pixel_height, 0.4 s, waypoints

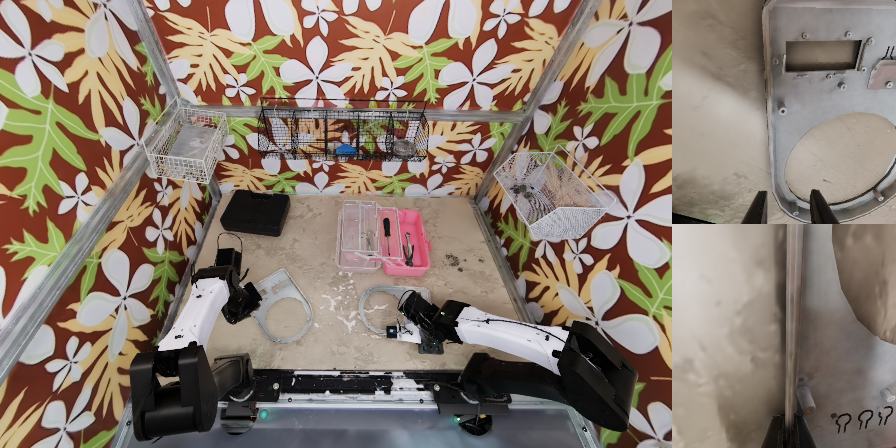R 268 846 260, 6 98 17, 4 -18 98, 3. L -237 786 313, 14 99 10, 78 -17 60, 27. Camera 865, 1 77 63, 100 -1 0

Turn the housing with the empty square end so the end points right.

R419337020499496504497 L252311078500500500499
